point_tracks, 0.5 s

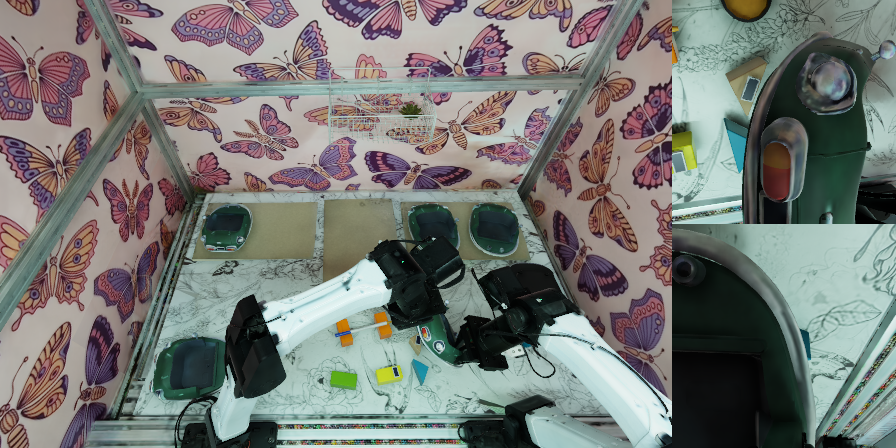R 262 283 745, -42 60 68, 7 77 -63, 19. L 180 197 728, 36 55 76, 92 -34 -19, 0. Camera 883, -2 -63 -77
0: (499.8, 334.7, 0.664)
1: (455.6, 347.1, 0.758)
2: (460.9, 365.5, 0.733)
10: (410.8, 295.9, 0.637)
11: (426.7, 316.8, 0.726)
12: (417.4, 319.6, 0.730)

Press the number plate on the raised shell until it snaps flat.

0: (499.6, 334.6, 0.664)
1: (456.6, 351.5, 0.752)
2: (459.3, 360.9, 0.739)
10: (401.8, 285.6, 0.609)
11: (420.4, 309.6, 0.696)
12: (410.8, 312.5, 0.700)
